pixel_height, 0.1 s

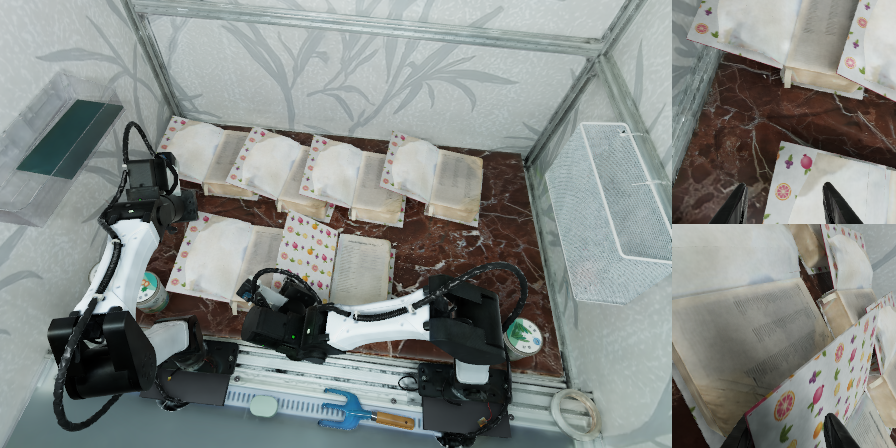R -97 791 331, -26 54 80, 56 -59 58, 44. L -342 734 517, -8 76 65, 99 0 12, 45. Camera 918, 2 84 54, 100 -2 0

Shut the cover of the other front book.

R298284157494521523501 L183204184500500500499
